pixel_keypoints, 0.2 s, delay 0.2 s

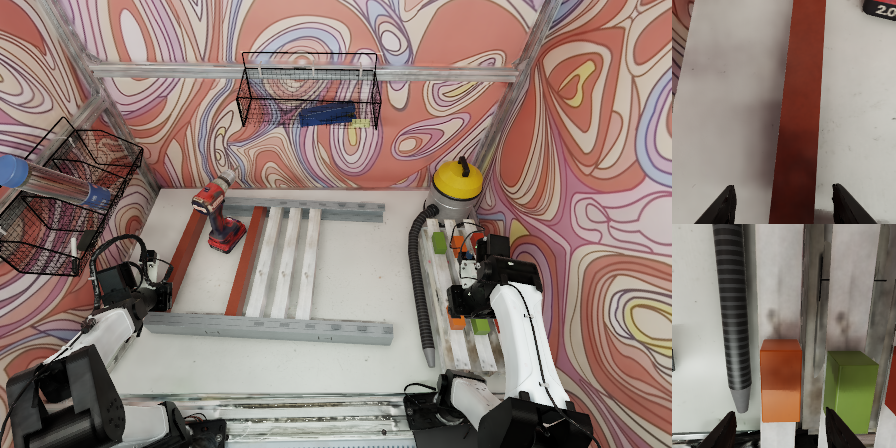R 298 203 769, 0 48 88, 100 2 -1, 54. L -476 175 868, -19 -4 98, 98 4 19, 57. Camera 872, 1 -63 -77

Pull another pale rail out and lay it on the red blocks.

R591571534562588537596593534 L305616500340598501305598499
